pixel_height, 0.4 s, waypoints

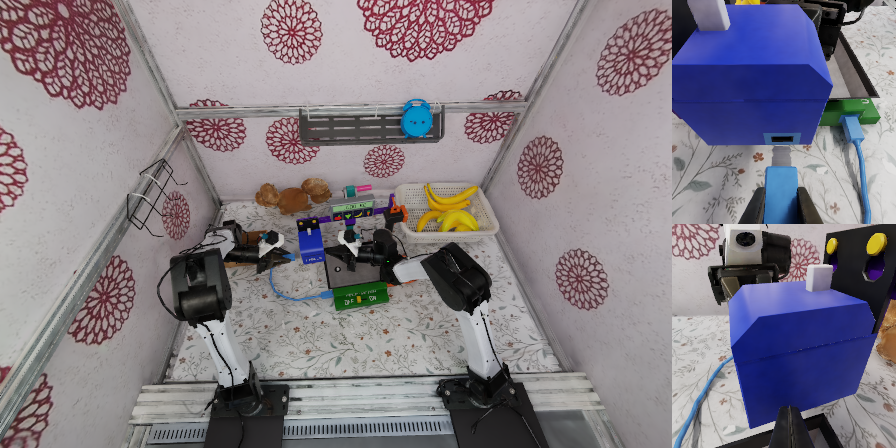R -31 756 516, -98 10 17, 17 -6 98, 0. L -175 759 498, 88 44 17, 16 6 -99, 20. Camera 881, -1 77 64, 100 2 0

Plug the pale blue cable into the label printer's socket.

R330251124501502501500 L286257122500500500480
